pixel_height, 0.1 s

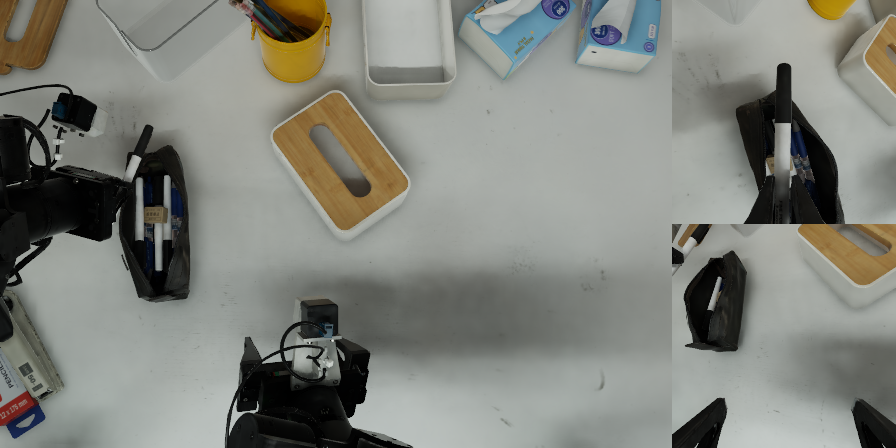R -35 743 36, -28 68 68, 95 28 11, 88. L -243 747 219, 38 82 43, 92 -28 -28, 9. Camera 868, 2 97 23, 100 -2 0

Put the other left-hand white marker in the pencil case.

R290345125500500500501 L128208124495470492495
